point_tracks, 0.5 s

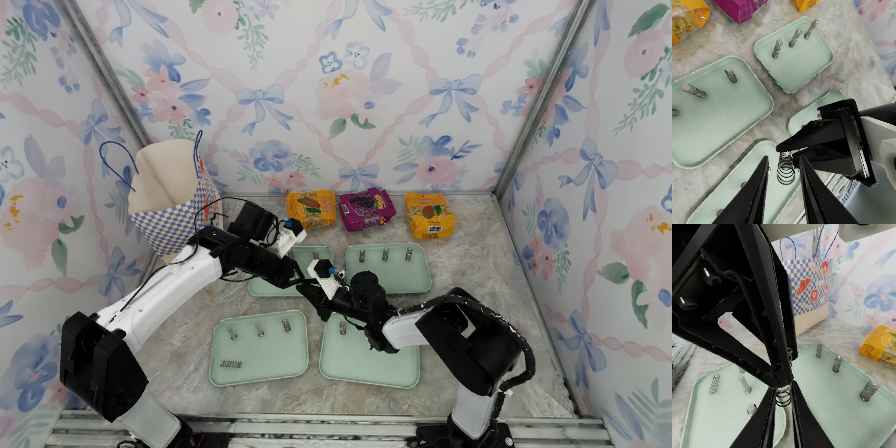R -81 151 827, -89 -23 39, 45 -63 63, 16. L -96 123 806, 54 37 75, 73 23 -64, 32. Camera 878, -3 -64 -76
0: (347.4, 302.3, 0.779)
1: (298.9, 292.0, 0.815)
2: (306.5, 280.7, 0.838)
10: (259.4, 261.4, 0.716)
11: (302.9, 279.6, 0.790)
12: (288.5, 272.3, 0.823)

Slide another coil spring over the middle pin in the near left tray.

0: (347.4, 302.3, 0.779)
1: (300.6, 289.4, 0.820)
2: (304.8, 283.3, 0.833)
10: (259.5, 261.5, 0.716)
11: (298.4, 277.5, 0.800)
12: (292.9, 274.7, 0.813)
